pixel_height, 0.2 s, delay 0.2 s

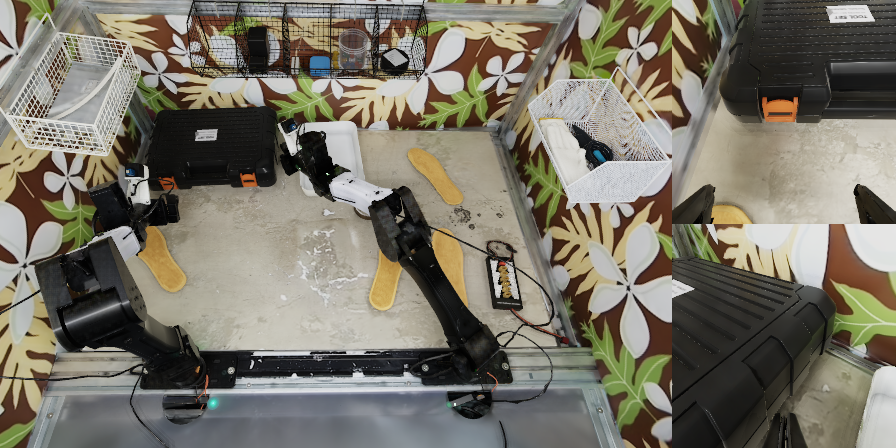R -130 796 742, -60 30 74, 78 0 63, 0. L -432 768 531, -5 56 83, 100 -1 6, 90. Camera 871, 2 85 52, 100 -2 0

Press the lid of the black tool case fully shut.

R282148075500499500500 L157200103500500500500
